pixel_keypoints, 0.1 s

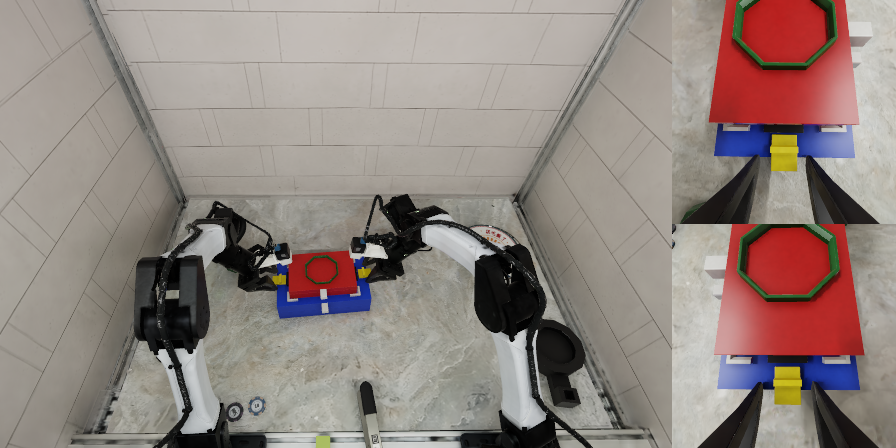R 87 125 954, -60 57 56, -10 -75 65, 49. L -164 143 940, 58 48 66, 10 76 -64, 48. Camera 886, 1 -65 -76

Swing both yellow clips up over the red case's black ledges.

R566534499537585505533556499 L403553499437596502438567497
